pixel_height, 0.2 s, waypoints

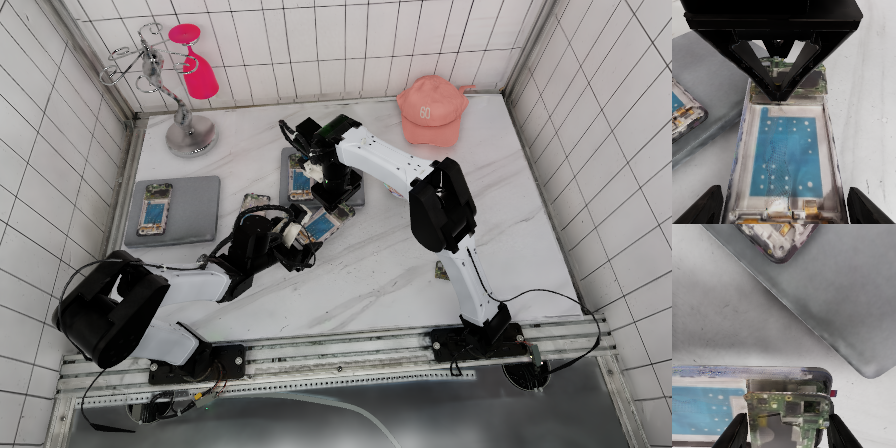R -9 814 495, 1 100 0, 71 -1 71, 46. L -80 827 418, 62 50 60, 70 -1 -72, 73. Camera 901, -1 88 48, 100 1 0

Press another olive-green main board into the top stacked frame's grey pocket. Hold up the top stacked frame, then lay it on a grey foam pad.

R337205082500499500454 L307235074500499500459
